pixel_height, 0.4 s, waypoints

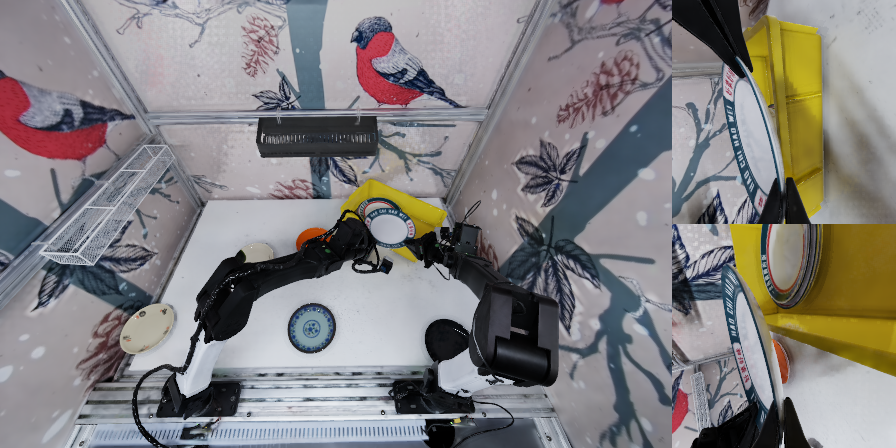R 233 645 457, -58 47 66, 30 88 -37, 5. L 121 643 459, 64 51 57, -37 86 -36, 4. Camera 795, -1 77 64, 100 1 0

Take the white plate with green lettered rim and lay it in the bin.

R409242153502501498495 L374242153501500499527
